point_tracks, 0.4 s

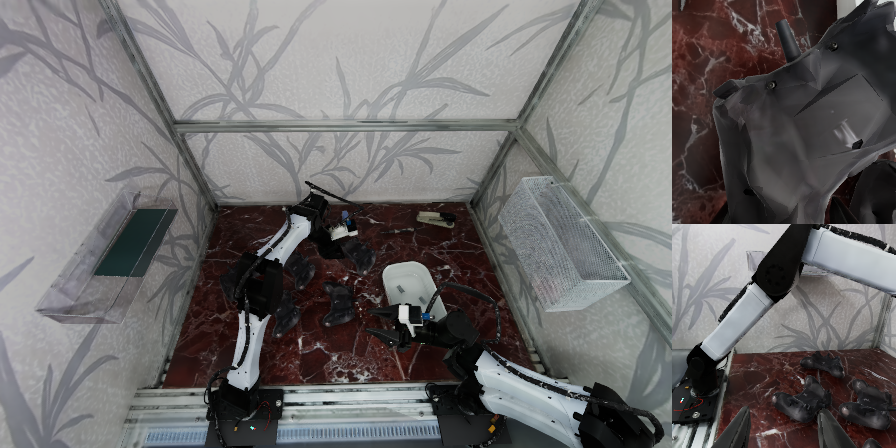R 87 236 667, -98 -19 3, 17 -80 58, 40. L 13 93 958, 57 49 66, 20 70 -69, 53. Camera 912, 0 -62 -79
0: (420.7, 330.8, 0.664)
1: (370.6, 333.8, 0.649)
2: (372.8, 309.1, 0.684)
10: (318.8, 234.6, 0.879)
11: (342.0, 258.9, 0.933)
12: (337.6, 242.9, 0.984)

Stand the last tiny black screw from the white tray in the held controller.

0: (420.7, 331.0, 0.664)
1: (370.5, 334.1, 0.651)
2: (372.7, 309.4, 0.686)
10: (320.3, 240.5, 0.933)
11: (340.3, 256.3, 1.010)
12: (338.1, 249.2, 1.030)
